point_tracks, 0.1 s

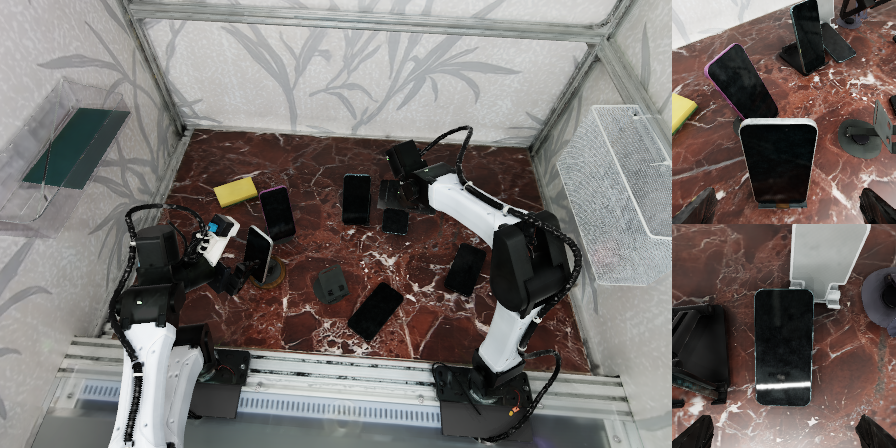R 171 -58 962, 3 7 100, 99 14 -4, 86. L -204 60 802, 54 -26 80, 76 55 -34, 91. Camera 898, 1 -55 -84
0: (411.5, 194.3, 0.843)
1: (383.0, 198.2, 0.965)
2: (424.6, 204.0, 0.960)
10: (191.0, 273.3, 0.707)
11: (257.4, 267.9, 0.784)
12: (221.9, 237.5, 0.821)

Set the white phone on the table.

0: (409.5, 190.5, 0.866)
1: (380.9, 193.3, 0.987)
2: (421.7, 199.1, 0.984)
10: (197.2, 268.7, 0.722)
11: (261.3, 262.5, 0.801)
12: (224.8, 233.9, 0.837)
